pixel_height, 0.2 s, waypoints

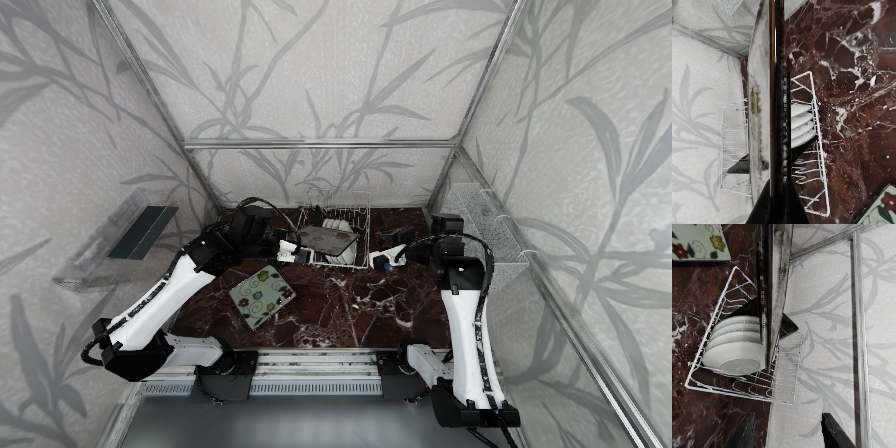R 122 518 366, -68 45 58, -11 -84 53, 42. L -104 547 365, 67 63 39, -16 64 -75, 7. Camera 905, -1 77 64, 100 1 0

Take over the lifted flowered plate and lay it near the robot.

R375246383497490497499 L309241368517505494493
